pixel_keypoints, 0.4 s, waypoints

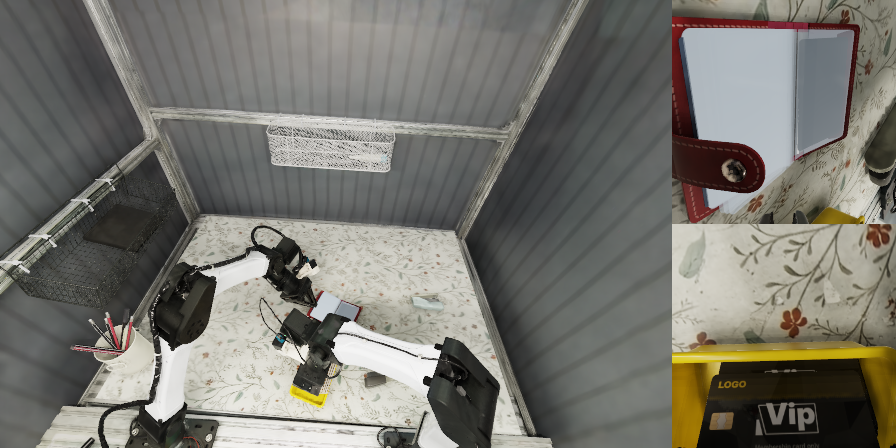R -59 376 704, -19 65 74, 34 -66 67, 84. L -74 251 850, 64 68 36, 67 -26 -70, 9. Camera 843, 3 -70 -71

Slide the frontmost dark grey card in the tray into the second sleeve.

R486693490470741495485686488 L450584500478618504475619496
